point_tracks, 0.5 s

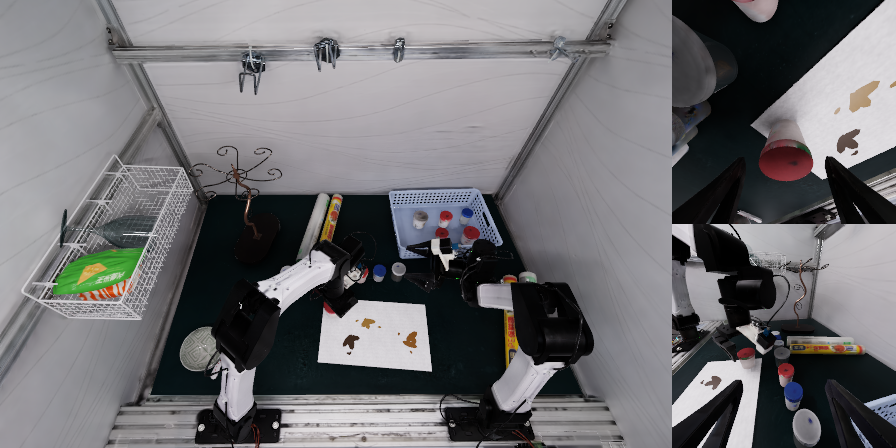R 207 106 862, -98 -14 16, 21 -77 60, 84. L -7 225 890, 1 62 79, 67 58 -46, 83. Camera 905, -1 -62 -78
0: (454.9, 269.0, 0.843)
1: (409.0, 278.4, 0.831)
2: (411.4, 246.7, 0.893)
10: (333.0, 282.9, 0.795)
11: (345.9, 315.1, 0.866)
12: (322.2, 290.1, 0.914)

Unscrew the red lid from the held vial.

0: (454.9, 269.0, 0.843)
1: (409.0, 278.6, 0.830)
2: (411.4, 246.5, 0.893)
10: (333.1, 283.1, 0.801)
11: (345.7, 315.5, 0.871)
12: (322.1, 290.6, 0.919)
